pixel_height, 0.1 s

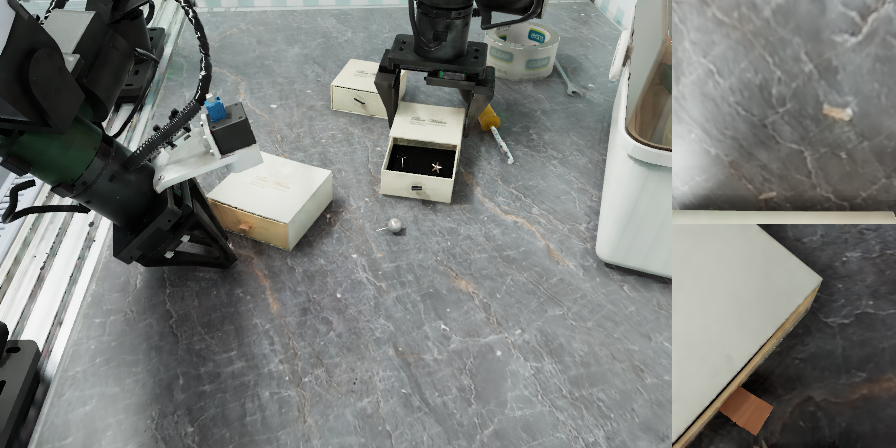R -113 374 416, 61 77 16, 28 -2 -96, 25. L 108 365 623, -2 100 1, 97 2 -23, 79. Camera 388, 0 64 77, 100 1 0

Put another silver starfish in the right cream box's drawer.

R218241015501501500501 L430121023500500500498
